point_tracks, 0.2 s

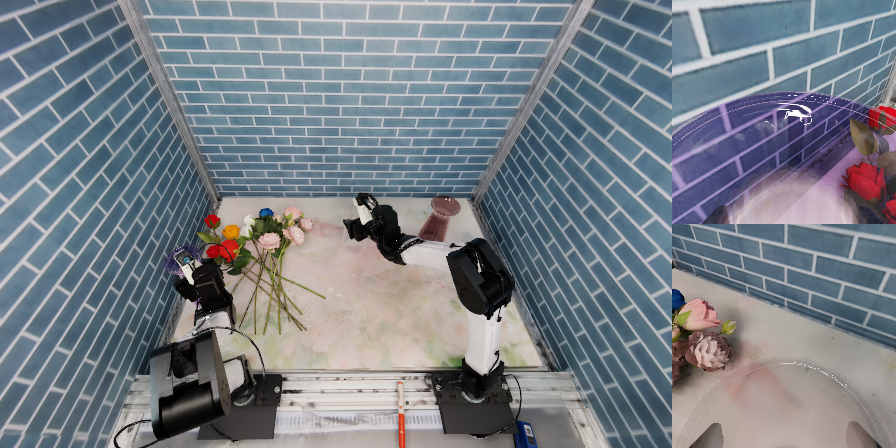R 65 -20 962, -49 -37 79, 85 -40 34, 68. L -432 134 815, -74 -35 58, 66 -56 50, 69. Camera 876, 1 -65 -76
0: (375.1, 231.6, 0.867)
1: (343.9, 223.2, 0.947)
2: (364.7, 213.4, 0.977)
10: (209.3, 289.2, 0.746)
11: (203.8, 260.0, 0.838)
12: (176.0, 279.2, 0.793)

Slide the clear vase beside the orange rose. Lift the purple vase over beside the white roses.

0: (375.0, 232.4, 0.868)
1: (348.8, 222.2, 0.956)
2: (359.8, 217.0, 0.972)
10: (208.6, 289.8, 0.747)
11: (195.1, 264.2, 0.823)
12: (180.5, 274.8, 0.800)
